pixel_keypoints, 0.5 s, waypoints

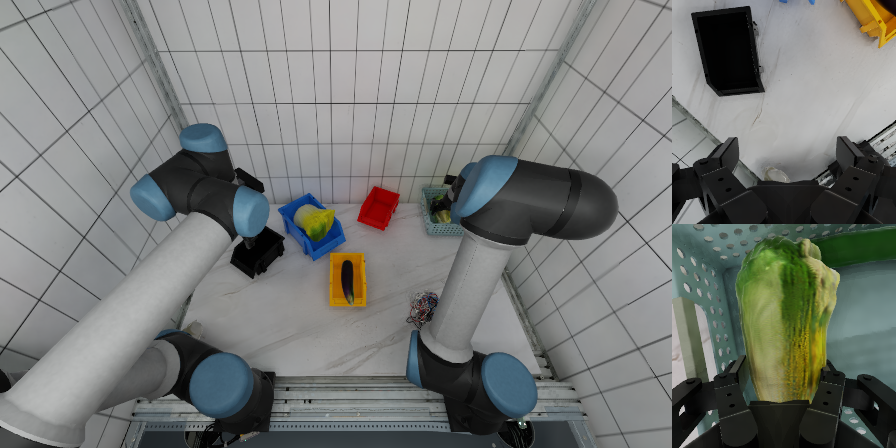R 429 -39 1133, -1 42 91, 97 21 -9, 56. L -254 31 738, -2 67 74, 76 49 -42, 85. Camera 898, -1 -65 -76

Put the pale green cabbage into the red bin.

R619457479602479479612482482 L392469500
